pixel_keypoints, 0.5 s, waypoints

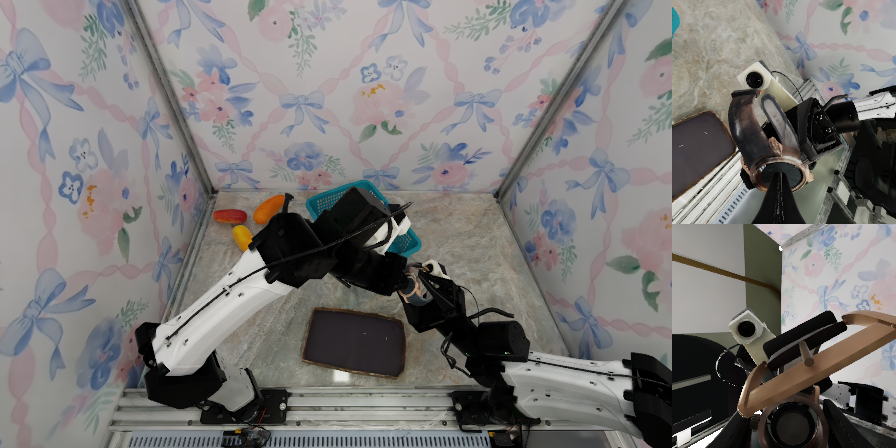R 138 109 555, -70 -67 -24, -66 48 57, 50. L 118 103 538, 74 37 57, 59 6 -81, 0. Camera 871, 2 -63 -77

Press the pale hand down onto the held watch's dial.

R615646498590578499561598494 L521559504571588508564585500
